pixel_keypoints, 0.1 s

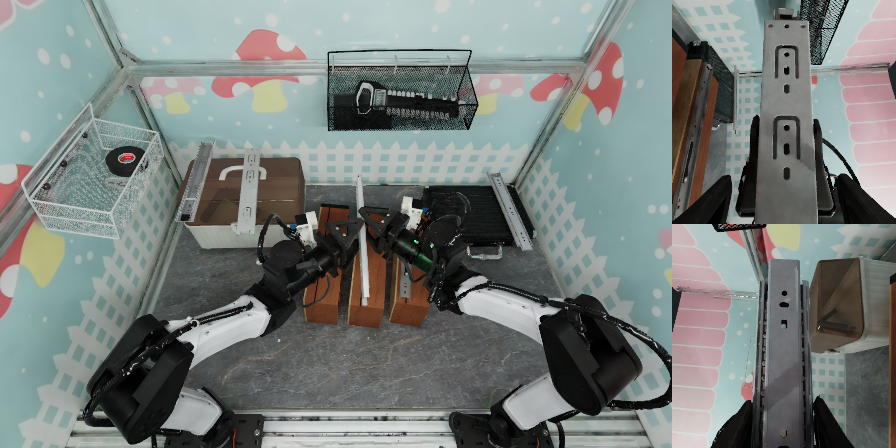R 63 -11 781, -79 -52 34, -2 57 82, 41. L 44 22 758, 77 -52 37, 1 -57 -82, 72. Camera 873, 1 -63 -78

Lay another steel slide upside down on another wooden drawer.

R575536500529488521528496479 L476563501522496496519533503
